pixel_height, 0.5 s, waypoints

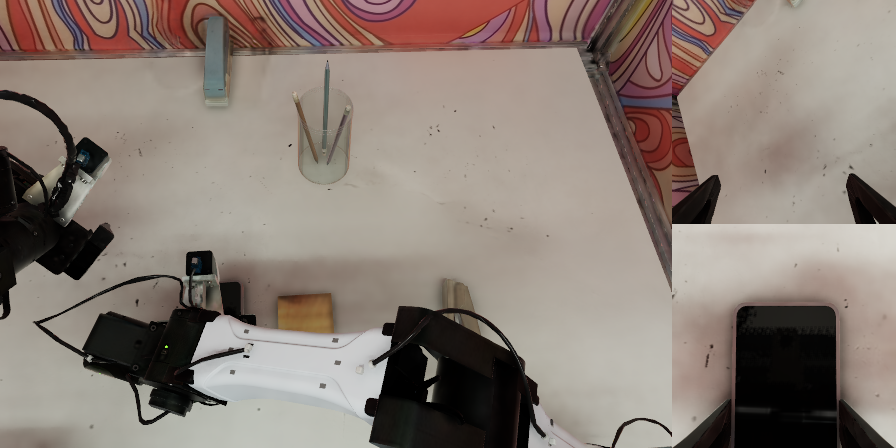R -135 709 203, -4 88 47, 100 0 9, 73. L -311 593 330, -1 71 70, 78 45 -45, 91. Camera 723, 3 88 47, 100 -4 0

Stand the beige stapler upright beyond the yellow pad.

R217333017502502499519 L069207130500500500501
